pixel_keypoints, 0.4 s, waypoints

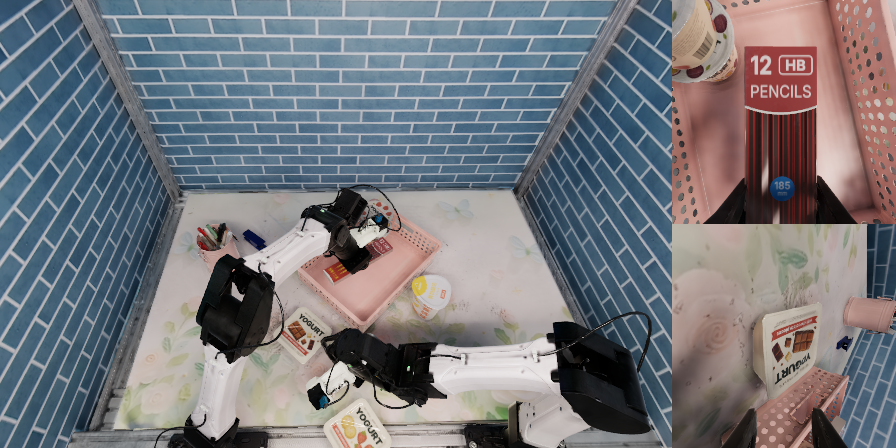R -11 268 778, -58 4 82, -49 -81 -31, 37. L 58 90 916, 37 38 85, 55 65 -53, 45. Camera 874, 1 -64 -77

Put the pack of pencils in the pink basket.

R530707500500696499489672501 L505550552527582550515560543
